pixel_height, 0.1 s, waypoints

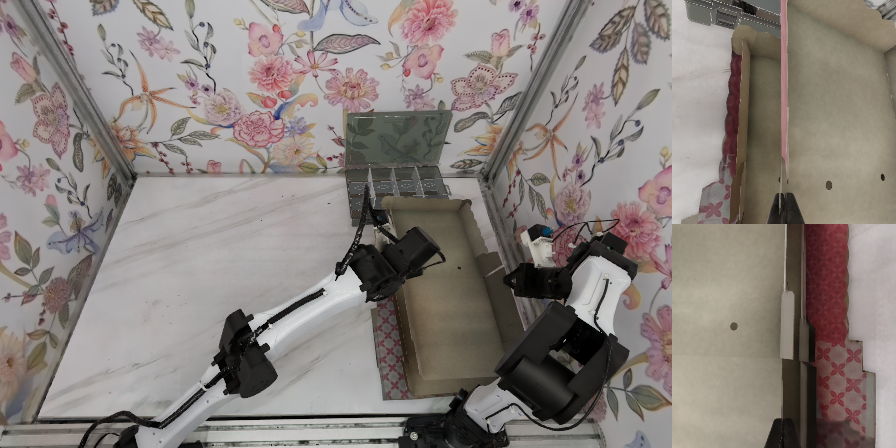R 394 737 412, -34 81 47, 93 34 9, 2. L 156 733 462, 27 71 64, 90 -42 8, 2. Camera 900, 2 79 61, 100 -2 0

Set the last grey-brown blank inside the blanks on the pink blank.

R507282161499499504498 L396265149499500510498
